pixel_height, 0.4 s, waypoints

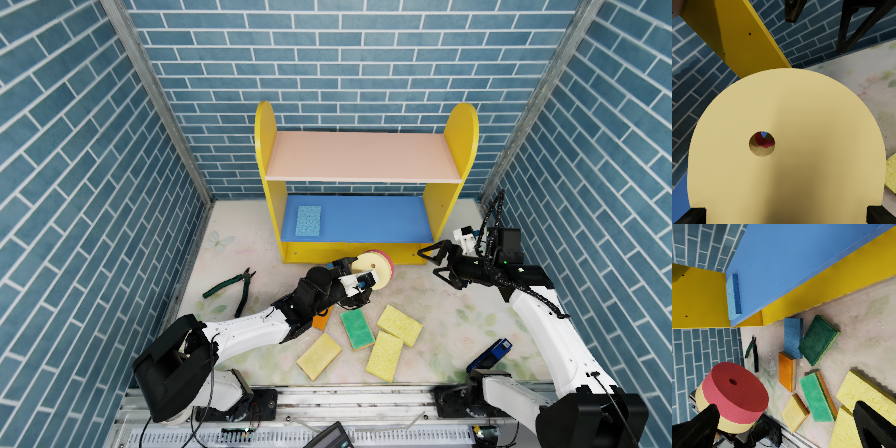R 251 660 410, -67 56 49, 59 80 -11, 94. L 78 688 396, 76 23 61, 42 54 -73, 83. Camera 894, 0 77 63, 100 0 0

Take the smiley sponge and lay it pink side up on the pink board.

R415265280459483521500 L356268244537501489459
